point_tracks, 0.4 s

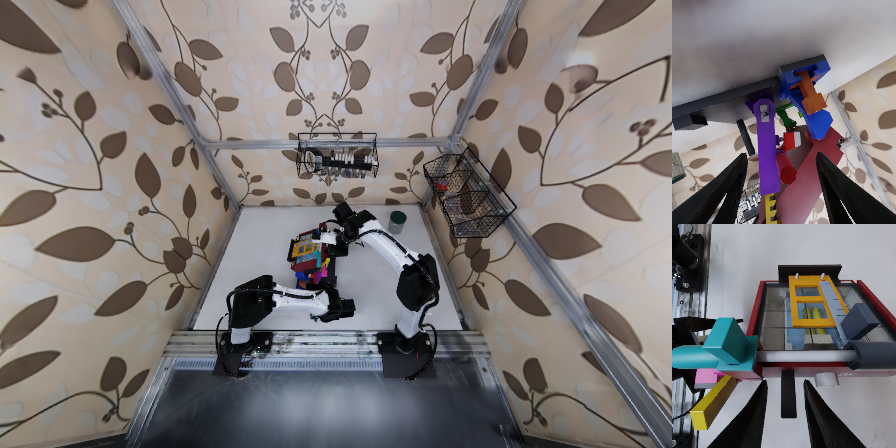R -24 112 815, -51 53 67, 5 -76 64, 37. L -85 245 839, -31 -31 90, -92 -13 -36, 69. Camera 896, -2 -64 -77
0: (346.2, 237.1, 0.734)
1: (329.6, 257.7, 0.797)
2: (330.5, 245.8, 0.833)
10: (323.0, 301.7, 0.731)
11: (305.2, 282.5, 0.822)
12: (325.8, 282.9, 0.855)

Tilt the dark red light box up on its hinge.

0: (346.2, 237.1, 0.734)
1: (329.9, 253.8, 0.809)
2: (330.2, 249.5, 0.822)
